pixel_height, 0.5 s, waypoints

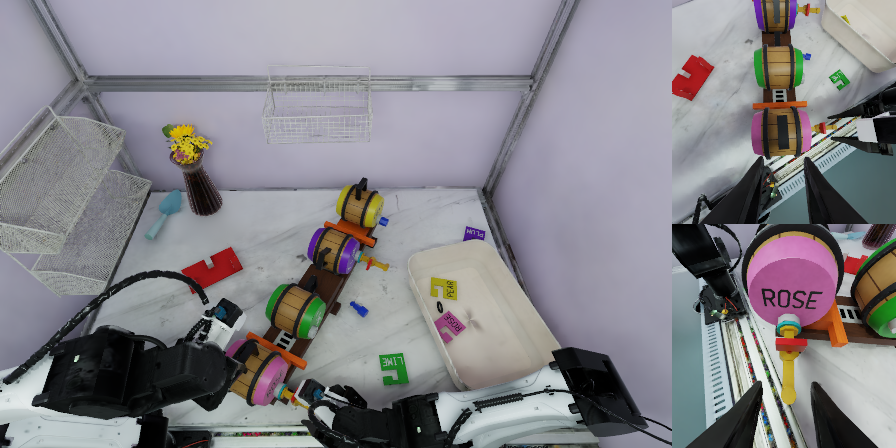R -43 779 175, -72 60 36, 45 1 89, 46. L -182 631 215, 32 83 45, 86 -6 -51, 40. Camera 884, 0 77 64, 100 0 0

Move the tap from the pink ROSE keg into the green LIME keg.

R298404095495499508500 L241359224494494509500
